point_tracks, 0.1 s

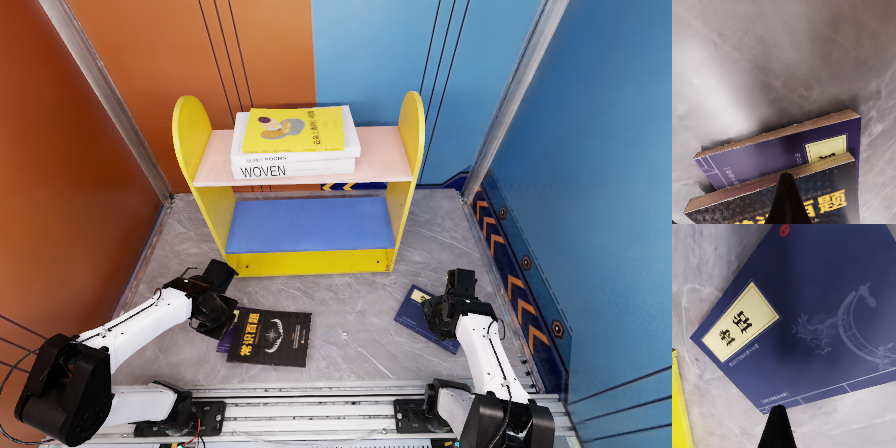R 253 256 846, -10 32 94, 26 92 -28, 0. L -294 276 854, 4 54 84, 33 -80 50, 0. Camera 873, 0 -64 -77
0: (449.0, 316.9, 0.733)
1: (428.1, 314.8, 0.849)
2: (430.6, 322.2, 0.843)
10: (212.2, 311.4, 0.753)
11: (230.3, 321.5, 0.859)
12: (226.6, 328.5, 0.849)

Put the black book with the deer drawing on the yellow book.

0: (449.0, 317.0, 0.733)
1: (428.0, 314.7, 0.849)
2: (430.6, 322.3, 0.843)
10: (210.8, 317.6, 0.754)
11: (226.4, 332.6, 0.852)
12: (222.3, 339.6, 0.840)
